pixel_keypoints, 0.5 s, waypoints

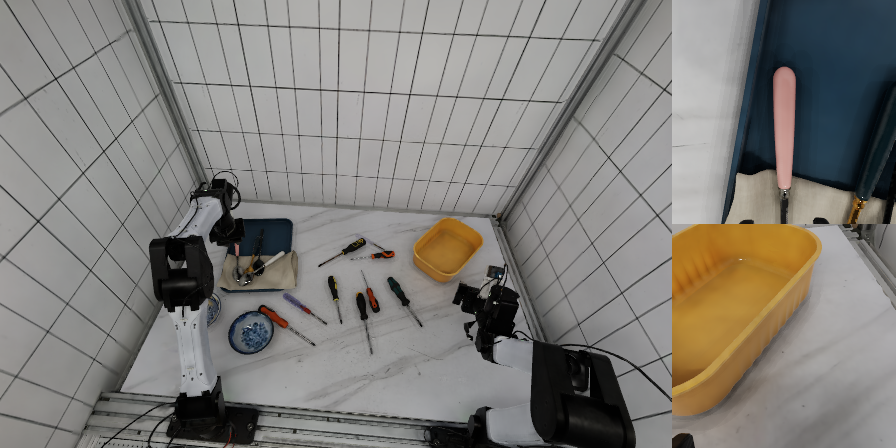R 412 188 877, 24 -34 91, 96 22 -17, 92. L -336 60 987, -8 50 86, 97 -18 19, 26. Camera 857, 2 -67 -74

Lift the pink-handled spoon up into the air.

R650634500 L393511545406535539395538542
